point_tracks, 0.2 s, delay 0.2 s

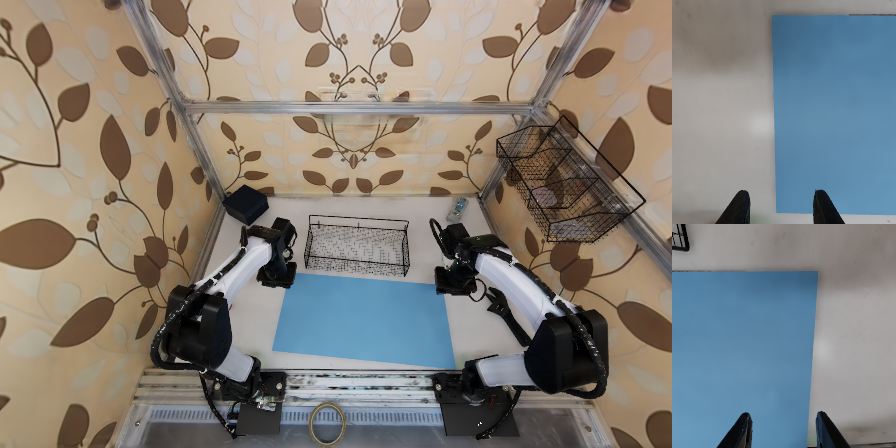R 324 198 818, 1 59 81, 99 7 -7, 36. L -165 185 840, 0 62 79, 100 7 -5, 35. Camera 880, 0 -63 -77
0: (460.2, 273.0, 0.721)
1: (436.3, 290.3, 0.820)
2: (455.7, 292.1, 0.816)
10: (274.7, 265.2, 0.746)
11: (290.5, 285.7, 0.839)
12: (272.5, 284.2, 0.842)

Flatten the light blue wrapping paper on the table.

0: (468.9, 284.2, 0.708)
1: (443.6, 301.5, 0.805)
2: (463.4, 303.2, 0.802)
10: (269.7, 275.6, 0.730)
11: (286.5, 295.1, 0.823)
12: (268.1, 293.4, 0.827)
